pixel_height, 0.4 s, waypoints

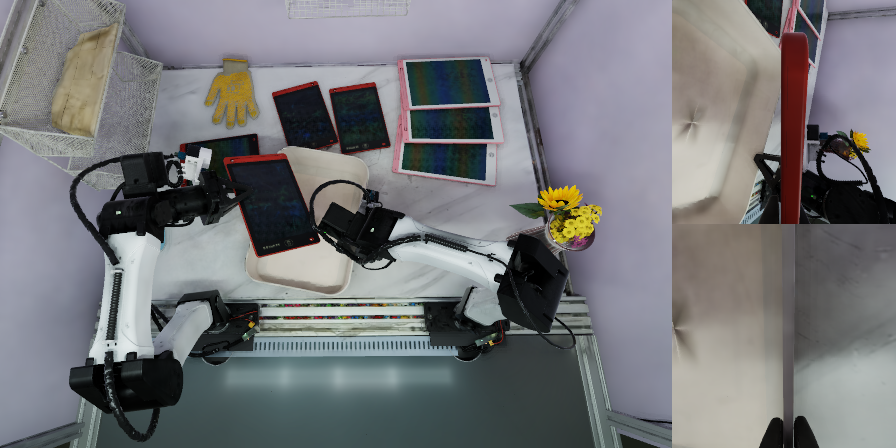R 38 829 215, -10 97 23, 97 14 -19, 5. L -191 667 278, 79 49 38, 46 -87 17, 5. Camera 911, -1 95 30, 100 1 0

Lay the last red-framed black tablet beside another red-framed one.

R356242067499504499496 L227183220513443489495
